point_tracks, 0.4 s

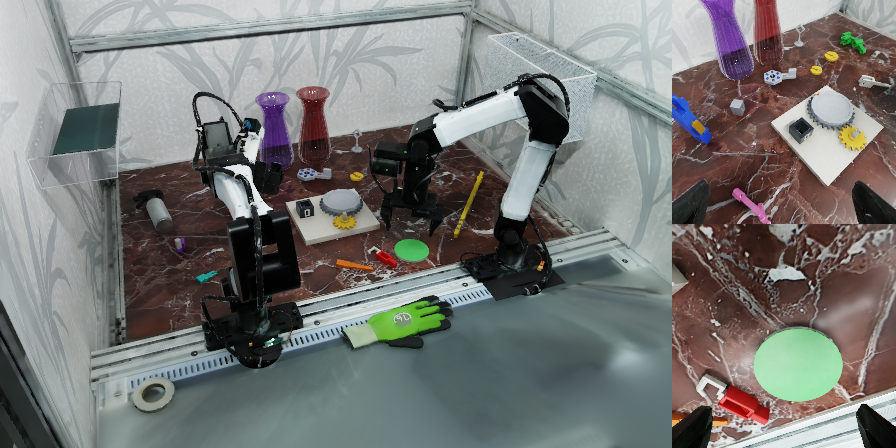R 176 12 1313, -3 79 61, 98 14 -13, 94. L -170 -113 1229, 29 -11 95, 95 19 -27, 94. Camera 861, 0 -80 -60
0: (415.7, 186.8, 1.240)
1: (385.9, 225.6, 1.320)
2: (433.8, 232.2, 1.306)
10: (235.1, 174.4, 1.115)
11: (283.6, 177.4, 1.214)
12: (237.1, 169.1, 1.245)

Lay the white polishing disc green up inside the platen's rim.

0: (417.1, 190.0, 1.244)
1: (389.1, 229.9, 1.324)
2: (437.1, 235.1, 1.306)
10: (235.1, 174.4, 1.116)
11: (283.6, 177.3, 1.215)
12: (237.1, 169.0, 1.245)
